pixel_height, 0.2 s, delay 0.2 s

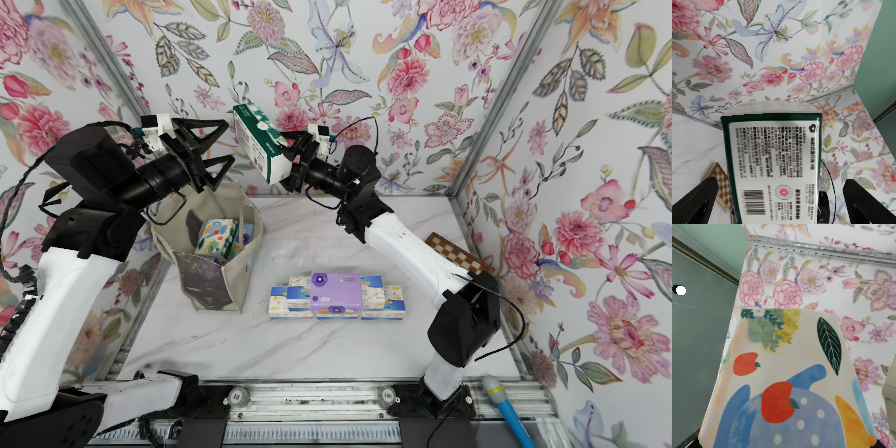R -132 294 434, -90 -31 30, -24 94 25, 77. L -212 269 417, 66 -3 75, 25 -93 -26, 94. Camera 793, 0 77 64, 100 0 0

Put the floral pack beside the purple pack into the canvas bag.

R270150501501500500493 L233141518496504499501
